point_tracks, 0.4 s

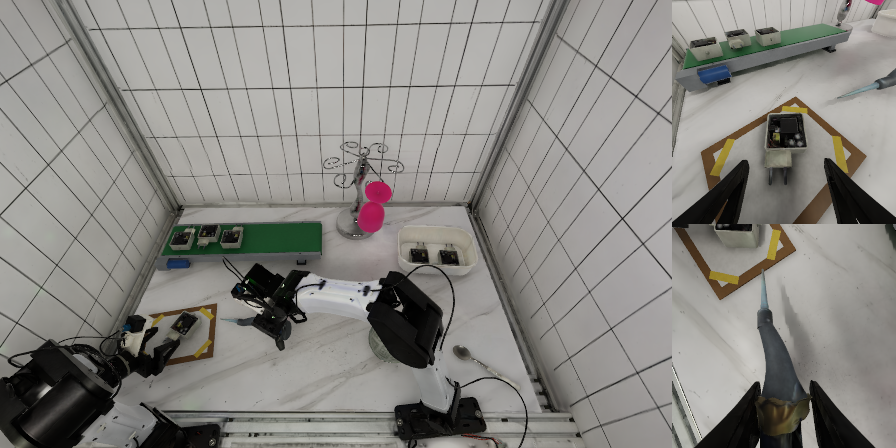R -177 252 821, -38 49 78, 39 -68 62, 50. L -454 301 826, 41 -25 88, 89 31 -33, 78. Camera 860, -2 -67 -74
0: (279.4, 307.2, 0.727)
1: (261.2, 332.0, 0.799)
2: (275.1, 308.7, 0.843)
10: (117.6, 368.2, 0.721)
11: (177.5, 346.4, 0.810)
12: (151.2, 330.5, 0.842)

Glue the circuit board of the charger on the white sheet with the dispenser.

0: (310.7, 304.4, 0.774)
1: (285.9, 322.3, 0.846)
2: (293.7, 306.2, 0.878)
10: (130.3, 340.0, 0.727)
11: (186.1, 333.6, 0.824)
12: (159.5, 318.7, 0.856)
